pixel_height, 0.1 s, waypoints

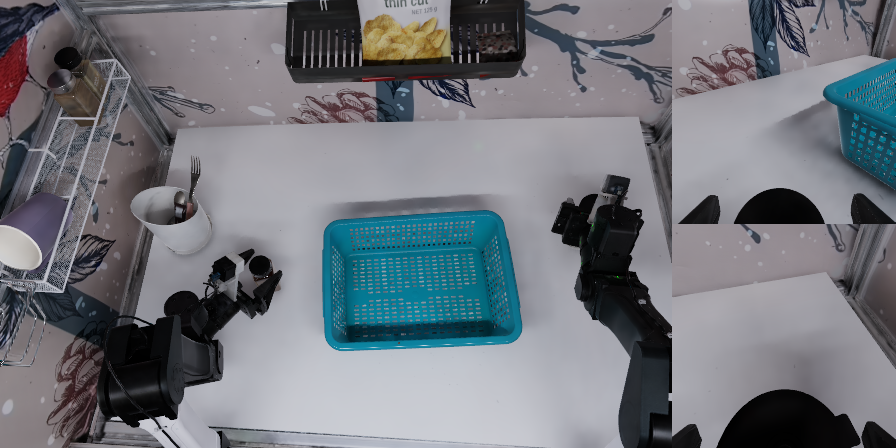R 396 937 474, 27 48 84, 95 0 -31, 86. L -242 957 393, 63 11 77, 77 -2 -63, 71. Camera 1057, -9 89 44, 99 10 0

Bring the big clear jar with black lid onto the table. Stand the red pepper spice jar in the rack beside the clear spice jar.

R592213109497500500501 L261265101503496501501
